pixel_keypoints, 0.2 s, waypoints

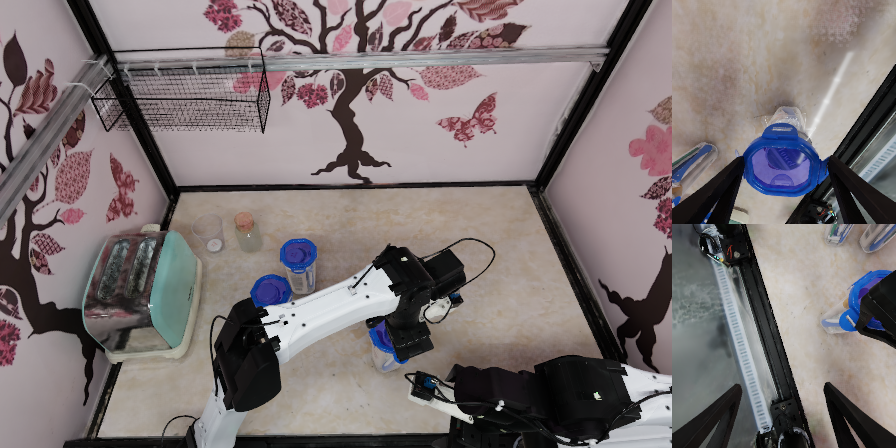R 175 315 634, -45 46 77, 29 -74 61, 83. L 126 208 764, 10 53 84, 32 79 -53, 86. Camera 882, -2 -64 -77

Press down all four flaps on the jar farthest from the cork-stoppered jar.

R662777500602836503610742498 L570642500572698517552627500
